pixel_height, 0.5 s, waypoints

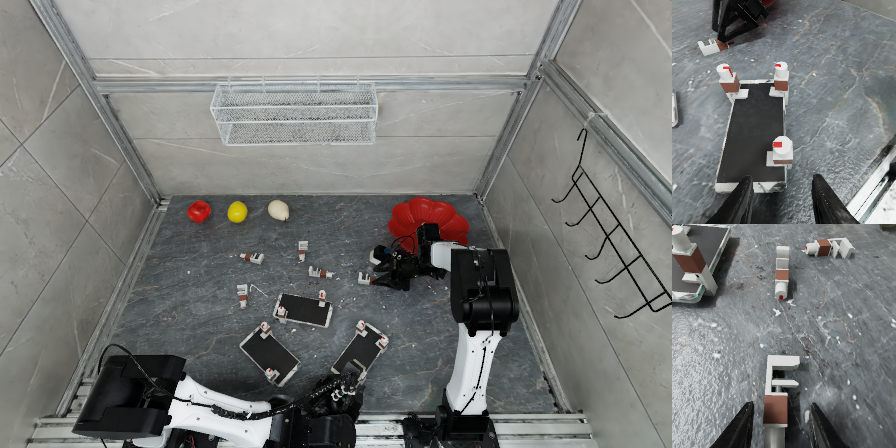R 116 846 517, -78 60 14, 14 -4 99, 39. L 34 806 212, 53 53 66, 78 0 -62, 39. Camera 879, 0 76 65, 100 0 0

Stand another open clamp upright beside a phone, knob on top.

R377280018495501499501 L353385074500500500501
